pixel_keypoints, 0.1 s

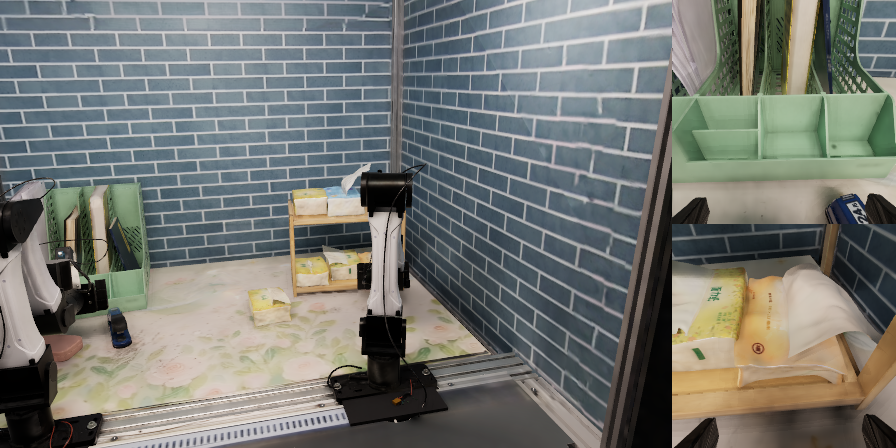R 118 136 1290, -4 8 100, 100 -4 4, 85. L -597 160 1119, -29 -6 96, 95 -11 28, 93. Camera 581, -1 -96 -30

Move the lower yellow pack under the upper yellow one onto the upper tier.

R550578472521578473564575475 L232620500
